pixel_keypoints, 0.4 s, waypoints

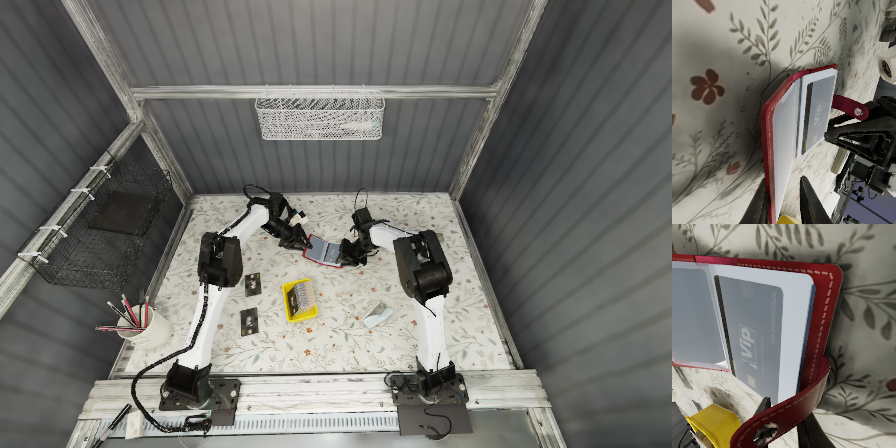R 17 135 1003, -54 49 68, 83 44 34, 16. L -104 84 1020, 73 55 40, 64 -37 -67, 22. Camera 886, -1 -63 -78

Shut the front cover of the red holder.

R524535504500553503510561507 L445508499474533503469536496
